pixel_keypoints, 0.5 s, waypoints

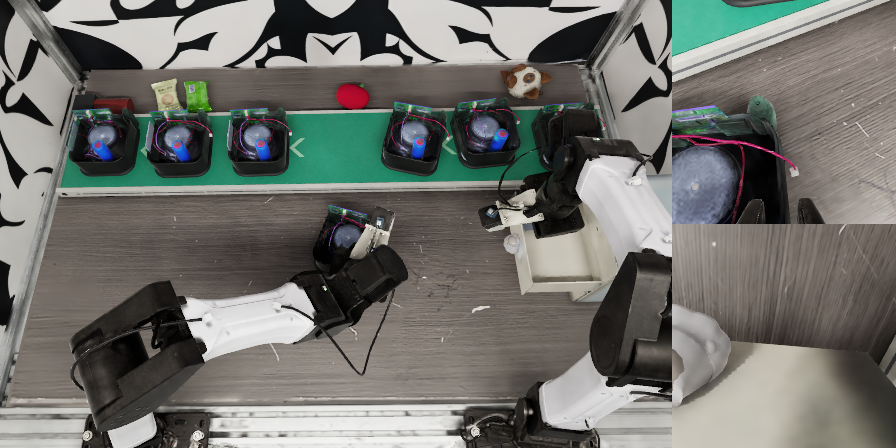R 350 -8 864, 9 30 95, -18 -93 31, 41. L 66 51 868, 29 -35 89, 91 37 -16, 17. Camera 881, -2 -41 -91

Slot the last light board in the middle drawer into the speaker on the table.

R723457504705521503694467505 L519583469549541471526527472
